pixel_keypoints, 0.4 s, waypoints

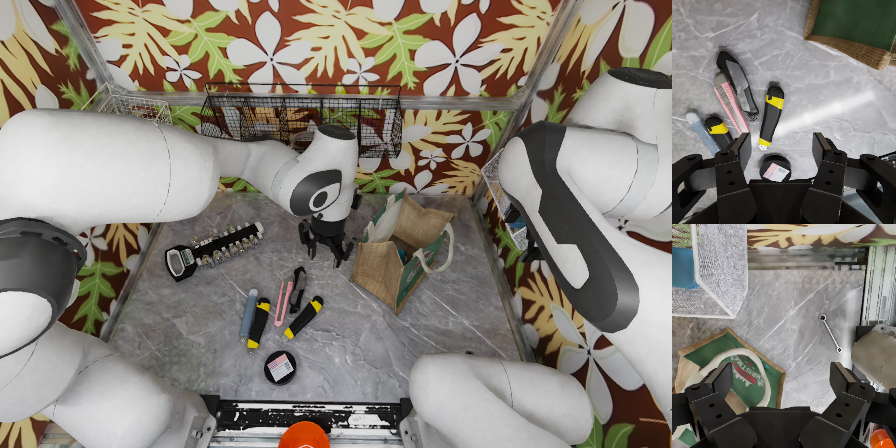R 353 29 633, 1 60 80, -1 80 -60, 85. L -27 82 786, -9 74 67, 91 33 -25, 54. Camera 887, 1 -63 -77

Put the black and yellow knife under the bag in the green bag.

R711461500 L485558651494614630469592636
